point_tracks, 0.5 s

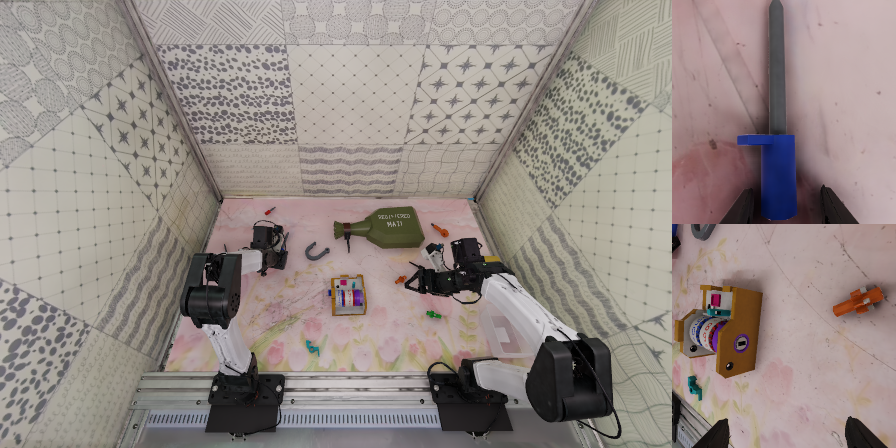R 243 189 824, -60 29 74, 80 24 55, 68. L -213 127 1019, 11 11 99, 98 17 -12, 40. Camera 882, 0 -63 -77
0: (452.5, 280.9, 0.735)
1: (406.7, 284.5, 0.800)
2: (425.0, 287.9, 0.848)
10: (267.9, 258.3, 0.900)
11: (286.9, 259.4, 1.015)
12: (271.6, 256.5, 1.022)

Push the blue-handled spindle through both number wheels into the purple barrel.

0: (452.4, 280.8, 0.735)
1: (406.6, 284.4, 0.800)
2: (425.0, 287.8, 0.849)
10: (268.2, 255.7, 0.904)
11: (287.0, 256.2, 1.020)
12: (271.7, 253.4, 1.026)
